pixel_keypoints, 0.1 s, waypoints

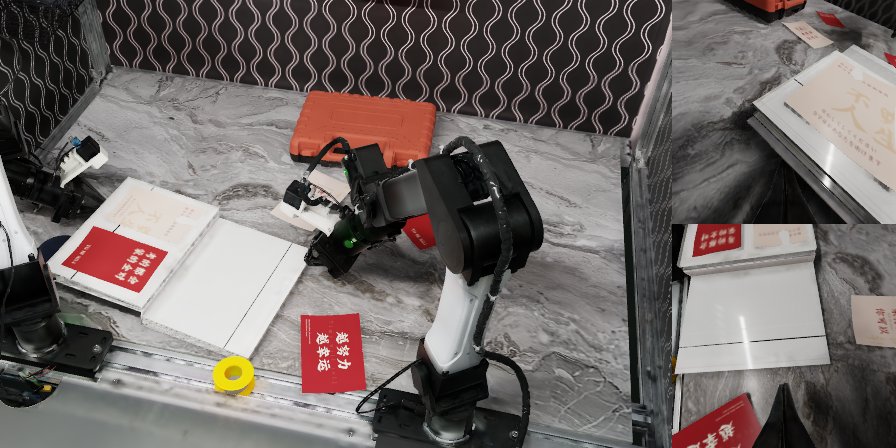R -38 55 1191, -61 38 69, 43 -57 70, 0. L -409 -27 1344, 81 31 50, 30 51 -81, 0. Camera 938, 0 -72 -70

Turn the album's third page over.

R534531512478570509483557508 L205444500273481500272473500
